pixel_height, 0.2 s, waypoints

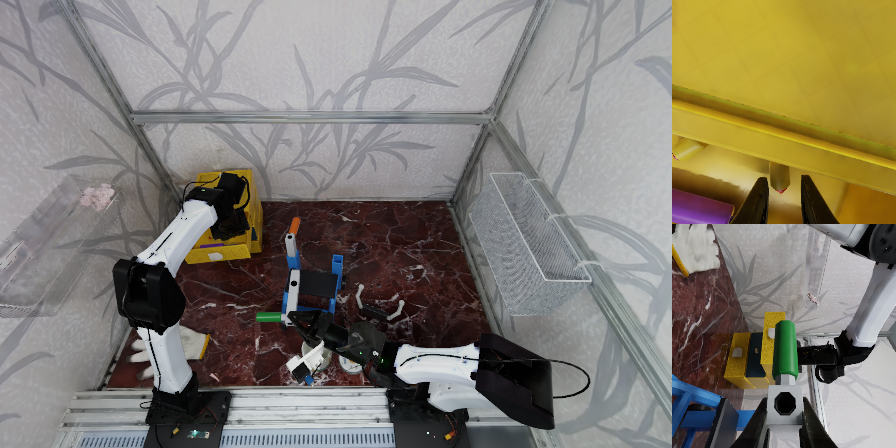R -94 682 270, -91 -1 42, 1 -100 2, 22. L -311 725 556, -15 93 32, 91 1 42, 24. Camera 903, 1 77 64, 100 -1 0

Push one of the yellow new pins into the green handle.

R294318221500500500490 L234235173498500500493
